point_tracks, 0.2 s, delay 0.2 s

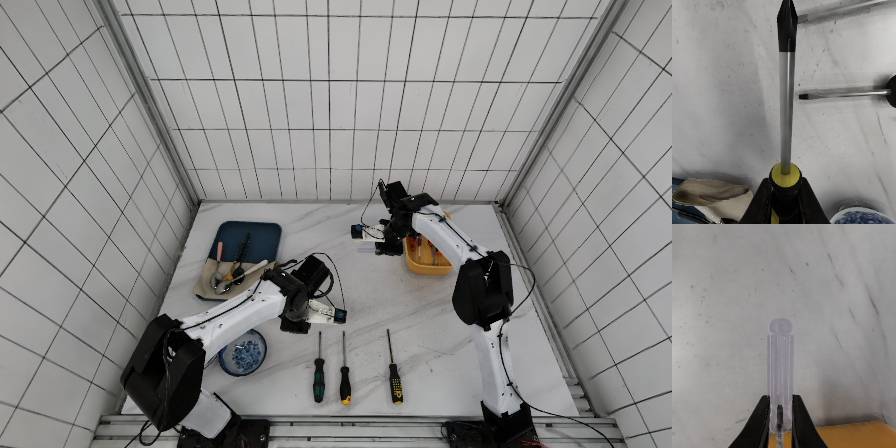R 127 76 978, -31 49 81, 4 -85 53, 16. L -89 245 852, 3 48 88, -12 87 -47, 19. Camera 891, 0 -65 -76
0: (397.1, 230.4, 0.880)
1: (378.8, 255.0, 0.969)
2: (378.5, 244.4, 0.988)
10: (295.6, 306.3, 0.746)
11: (300.5, 326.1, 0.842)
12: (303.1, 310.8, 0.861)

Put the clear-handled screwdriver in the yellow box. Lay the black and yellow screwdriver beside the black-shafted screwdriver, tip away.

0: (419.2, 217.3, 0.853)
1: (399.8, 233.8, 0.960)
2: (401.2, 227.8, 0.968)
10: (317.7, 314.2, 0.727)
11: (325.9, 334.4, 0.819)
12: (325.3, 326.5, 0.831)
